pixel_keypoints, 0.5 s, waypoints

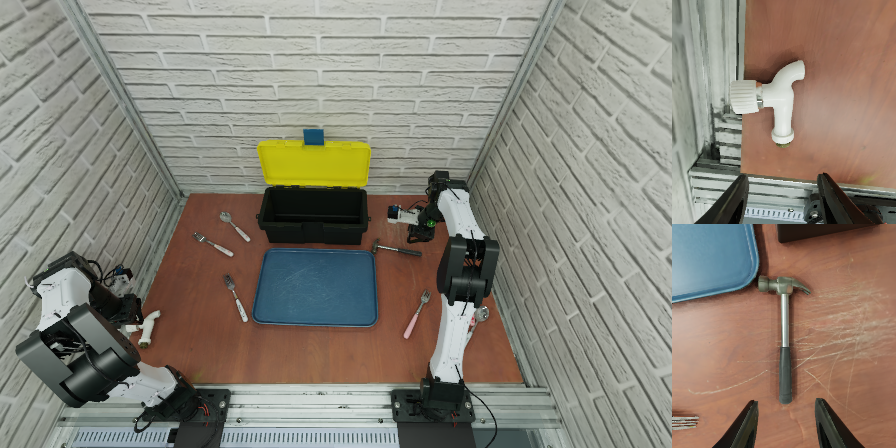R 242 34 973, -27 49 83, 23 -80 55, 43. L -543 257 791, 0 63 77, 99 -13 10, 48. Camera 895, 1 -62 -78

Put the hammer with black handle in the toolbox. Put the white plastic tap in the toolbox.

R590498530571535530573515524 L275626540315649536286656534
